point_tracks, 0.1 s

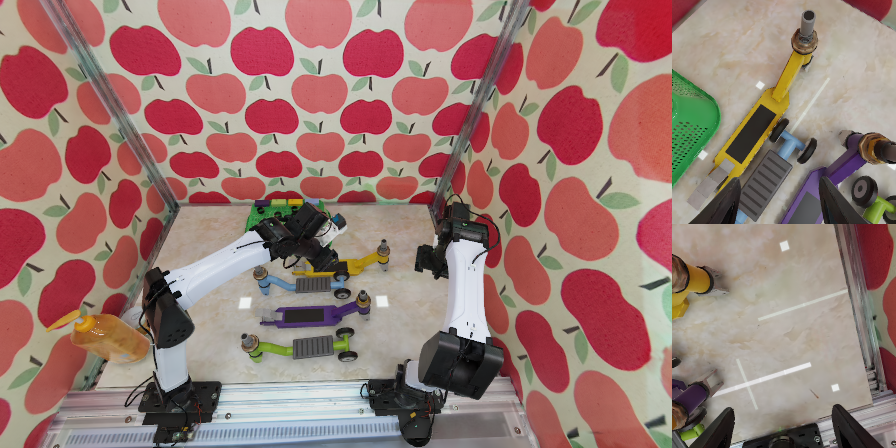R 267 131 766, 4 46 88, 96 22 -16, 65. L -20 88 802, 47 26 84, 62 59 -53, 55. Camera 879, 2 -66 -75
0: (445.6, 255.3, 0.659)
1: (416.7, 267.3, 0.772)
2: (448.0, 274.9, 0.759)
10: (305.9, 246.3, 0.701)
11: (337.1, 262.8, 0.782)
12: (321.5, 246.1, 0.822)

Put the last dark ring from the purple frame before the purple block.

0: (445.5, 255.3, 0.659)
1: (416.5, 267.3, 0.772)
2: (448.0, 274.9, 0.759)
10: (323.3, 261.5, 0.668)
11: (354.7, 282.0, 0.740)
12: (340.4, 261.4, 0.785)
